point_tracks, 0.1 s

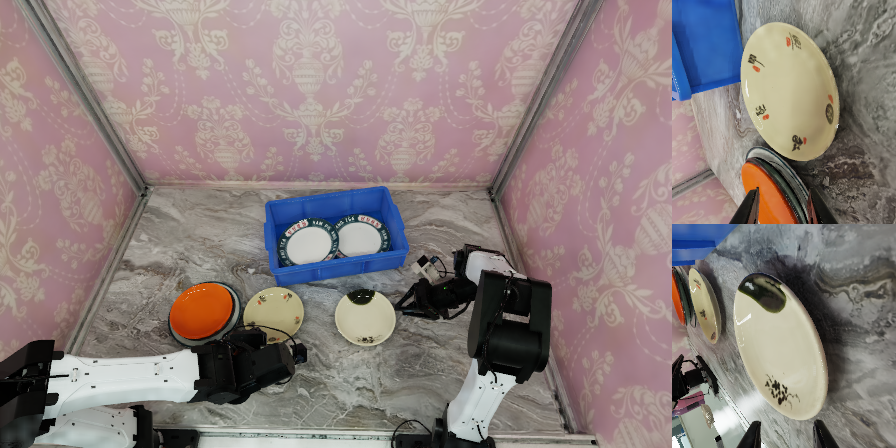R 161 202 884, -76 40 52, 65 49 58, 31. L -174 250 812, -2 -14 99, 1 99 14, 31. Camera 886, -1 -62 -78
0: (449.5, 293.8, 0.821)
1: (397.5, 304.9, 0.869)
2: (409.2, 312.7, 0.898)
10: (244.0, 366.8, 0.693)
11: (256.9, 349.0, 0.816)
12: (255.9, 327.1, 0.808)

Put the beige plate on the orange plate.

0: (449.5, 293.8, 0.821)
1: (397.6, 305.0, 0.869)
2: (409.1, 312.6, 0.898)
10: (249.5, 369.1, 0.701)
11: (263.0, 348.8, 0.824)
12: (262.5, 327.7, 0.815)
